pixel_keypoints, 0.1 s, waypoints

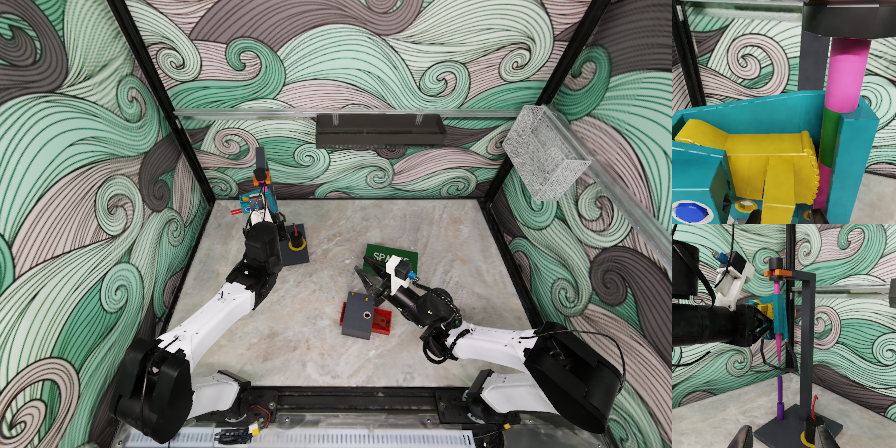R 66 99 707, -76 -62 19, 62 -60 50, 33. L -196 -30 791, -25 -68 69, 97 -21 14, 26. Camera 879, 0 -64 -77

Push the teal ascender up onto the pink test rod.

R567610499520573497534548502 L433544443435493452421497452
